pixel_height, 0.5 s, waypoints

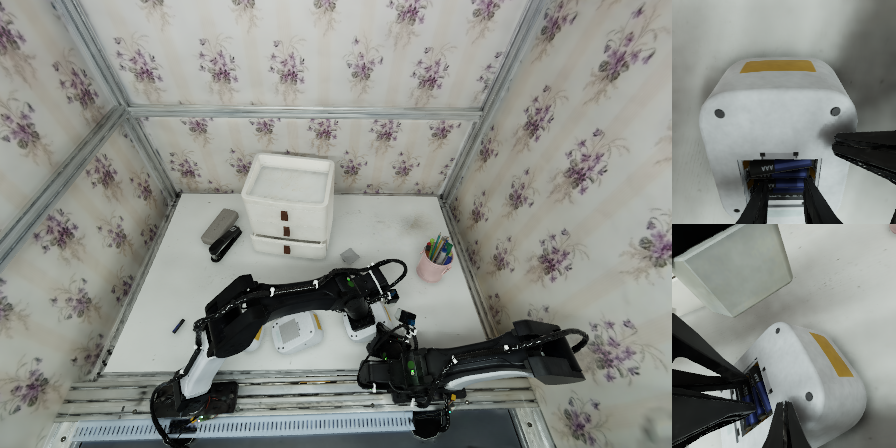R 155 819 304, -14 48 87, 90 42 -8, 0. L 111 824 331, 31 95 9, 28 0 -96, 21. Camera 882, 3 77 64, 100 -3 0

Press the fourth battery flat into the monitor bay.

R380327063498500500500 L364321034499500502499
